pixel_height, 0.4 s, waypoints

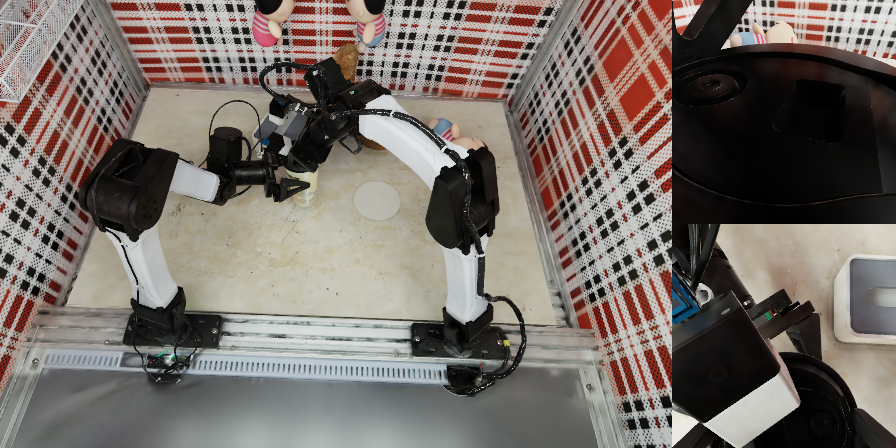R -63 662 560, -53 82 21, 34 -1 94, 78. L -66 739 560, 95 24 21, 23 -2 -97, 76. Camera 852, 2 87 49, 100 -2 0

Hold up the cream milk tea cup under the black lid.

R303153184497499499499 L301172112499500500499
